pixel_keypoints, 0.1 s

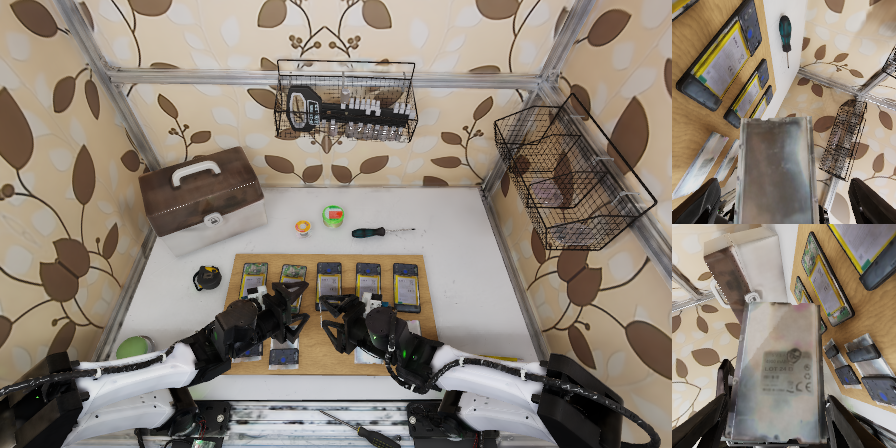R -24 201 774, -77 -26 58, 4 89 45, 71. L -76 181 793, 71 -31 63, 2 -89 -46, 88. Camera 894, 1 -61 -79

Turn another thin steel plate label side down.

R533664494489606493490648491 L425653498468585493469642499
